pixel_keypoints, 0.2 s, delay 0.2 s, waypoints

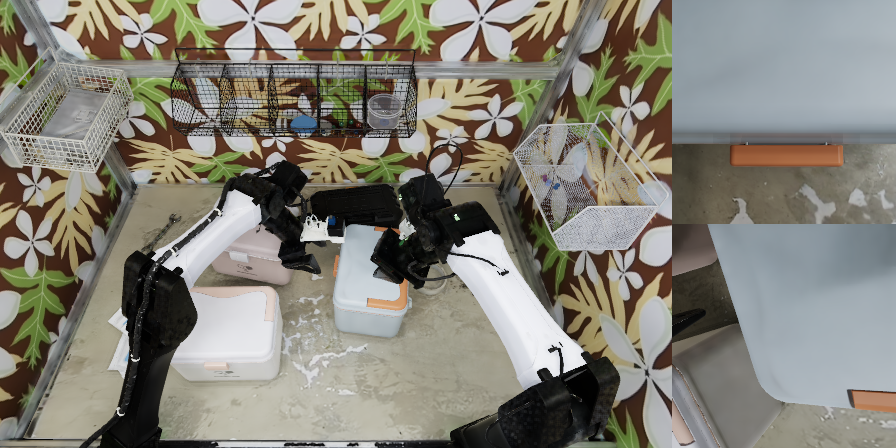R 79 92 744, -46 39 80, 79 59 16, 0. L -40 72 873, 53 58 62, -14 78 -61, 70. Camera 876, 0 -63 -78

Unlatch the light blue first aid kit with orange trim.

R580540500537568500545577500 L456510521483580523488535519
